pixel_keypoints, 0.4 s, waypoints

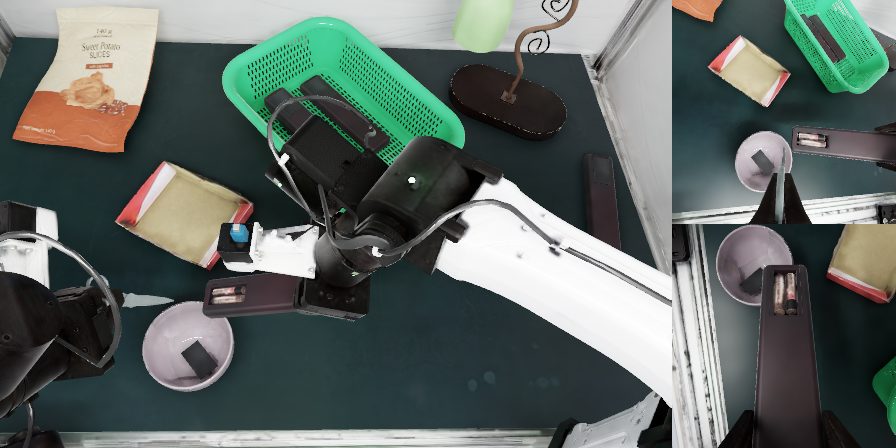R -28 69 562, -38 39 84, 6 -89 45, 47. L -217 75 484, 21 -25 95, 95 -18 -25, 4. Camera 728, 5 -47 -88

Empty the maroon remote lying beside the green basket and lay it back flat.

R500508556447568559451544522 L169606495292529486275530487
